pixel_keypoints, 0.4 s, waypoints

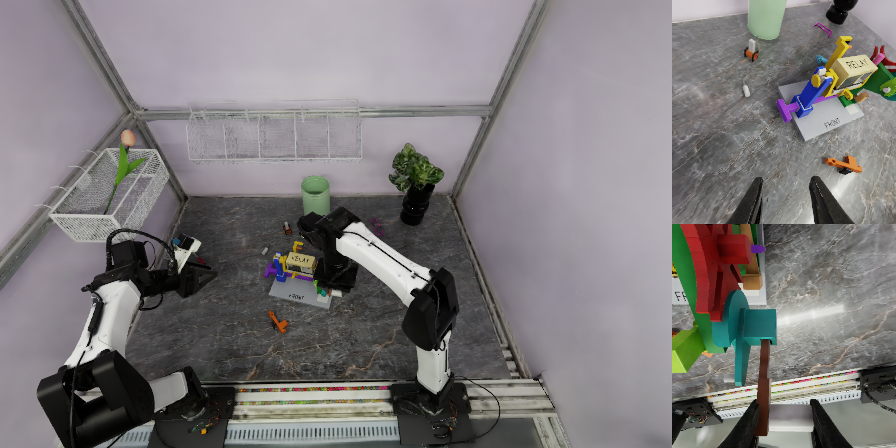R 0 177 759, 0 72 69, 98 16 -16, 37. L -349 133 787, 61 -5 79, 76 31 -57, 32. Camera 878, 0 -63 -77

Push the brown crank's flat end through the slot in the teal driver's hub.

R501557501497598496504601504 L327585500380579496368565503
